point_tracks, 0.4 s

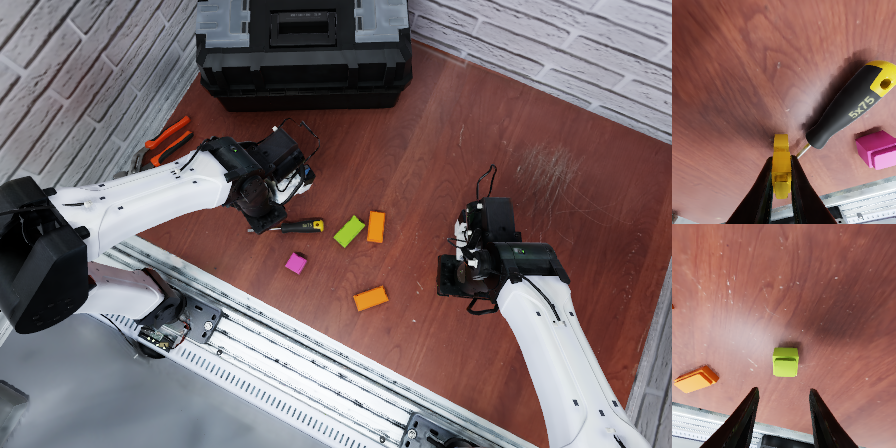R 223 106 681, 0 23 97, 100 9 -3, 49. L -141 -19 739, -1 23 97, 56 81 -19, 15. Camera 754, -1 -22 -97
0: (479.1, 274.7, 0.565)
1: (436.3, 278.9, 0.682)
2: (473.4, 282.6, 0.680)
10: (253.8, 196.6, 0.622)
11: (270.9, 221.5, 0.735)
12: (262.0, 207.7, 0.742)

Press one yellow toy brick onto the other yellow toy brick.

0: (479.1, 274.7, 0.565)
1: (436.0, 278.8, 0.682)
2: (473.7, 282.5, 0.680)
10: (254.7, 196.6, 0.624)
11: (269.4, 218.3, 0.739)
12: (264.3, 210.4, 0.743)
